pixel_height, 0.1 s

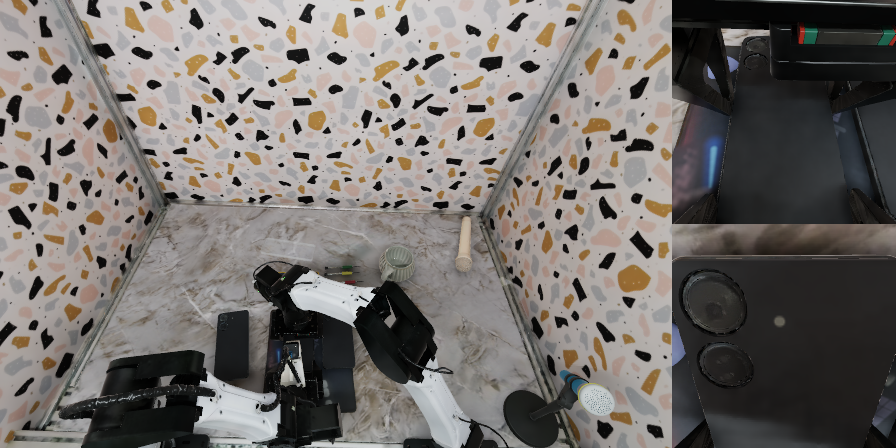R -73 813 354, 0 100 1, 100 0 5, 80. L -70 805 275, -1 53 85, 100 -6 5, 78. Camera 831, 2 74 68, 100 -3 0

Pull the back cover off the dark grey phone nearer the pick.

R302340002497500496481 L298365034499498486489
